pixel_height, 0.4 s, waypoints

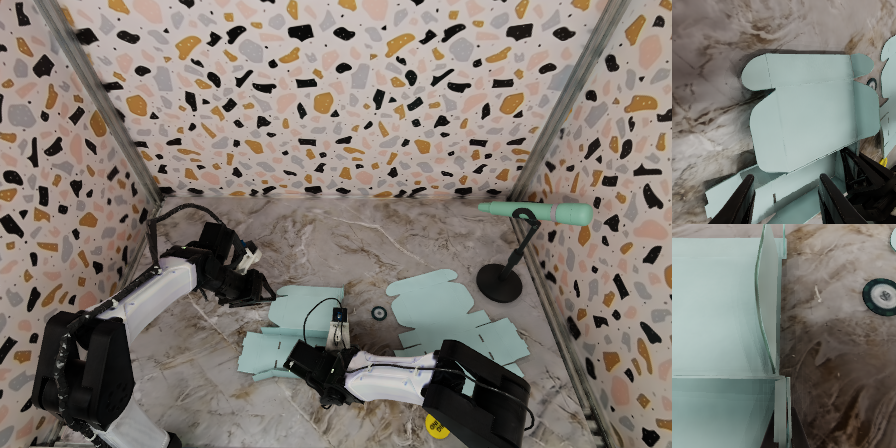R 1 834 322, 5 75 66, 100 0 -8, 5. L -177 756 412, 54 83 12, 84 -53 -10, 42. Camera 859, -1 76 65, 100 1 0

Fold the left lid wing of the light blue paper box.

R339349025500500500495 L270303062480498502513
